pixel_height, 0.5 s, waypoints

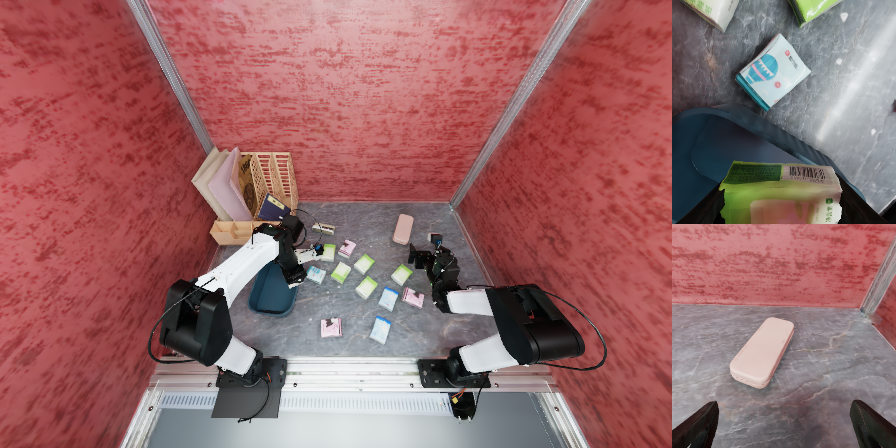R 348 679 445, 7 27 96, 100 -8 -5, 90. L -133 677 333, 12 99 6, 45 1 -89, 64. Camera 797, 1 77 63, 100 -1 0

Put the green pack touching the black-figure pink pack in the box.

L277262114499562496497
